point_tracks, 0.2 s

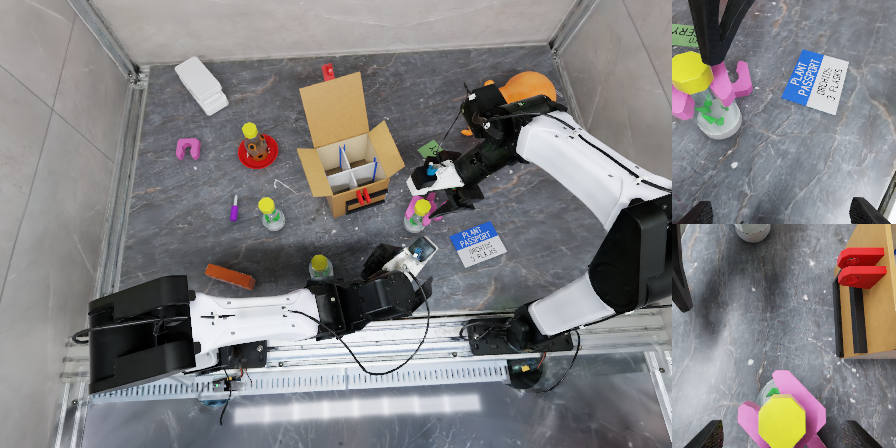R 182 -49 725, -54 46 71, -32 -89 33, 68. L 145 82 705, 63 -29 72, 65 70 -30, 73. Camera 804, -2 -34 -94
0: (477.8, 164.3, 0.640)
1: (437.6, 218.9, 0.711)
2: (419.4, 180.1, 0.739)
10: (376.7, 293.6, 0.619)
11: (429.3, 285.1, 0.691)
12: (394.4, 249.5, 0.718)

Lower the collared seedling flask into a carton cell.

0: (472.4, 169.9, 0.659)
1: (433.7, 222.3, 0.730)
2: (416.2, 184.4, 0.758)
10: (376.9, 293.7, 0.619)
11: (429.6, 285.3, 0.691)
12: (394.4, 249.4, 0.719)
